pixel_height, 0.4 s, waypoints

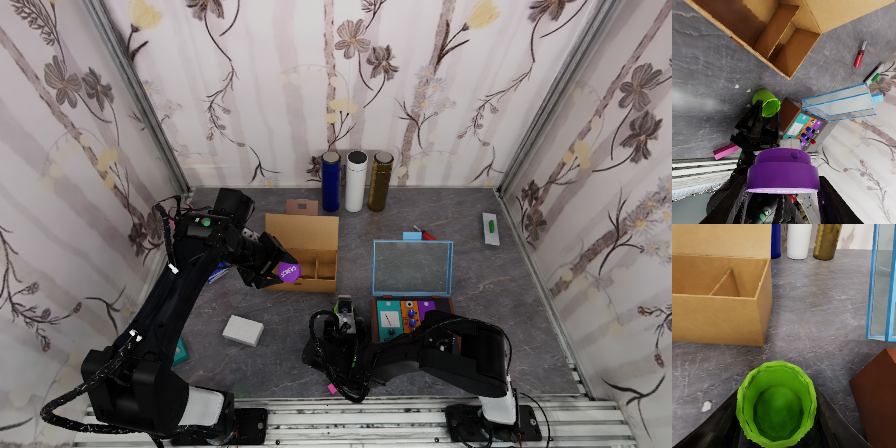R 32 841 367, 0 39 92, 100 -2 1, 51. L -104 646 385, 60 79 16, 61 -57 55, 51. Camera 882, 1 78 62, 100 -1 0

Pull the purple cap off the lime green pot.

R345316034499500500490 L285270235500499500492
